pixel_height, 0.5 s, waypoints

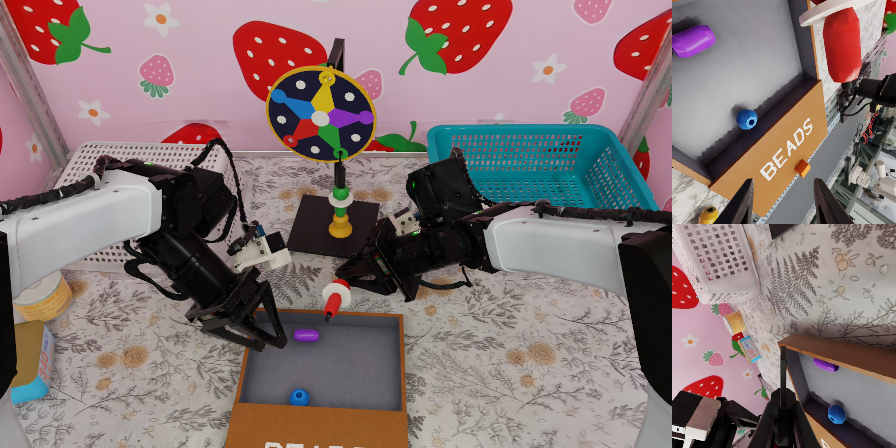R 15 592 463, -79 59 14, 52 78 -34, 14. L -88 576 349, 62 71 -32, 64 -70 -31, 43. Camera 714, 0 73 69, 100 0 0

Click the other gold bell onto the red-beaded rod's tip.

R348275121499500500486 L222389116536525533501
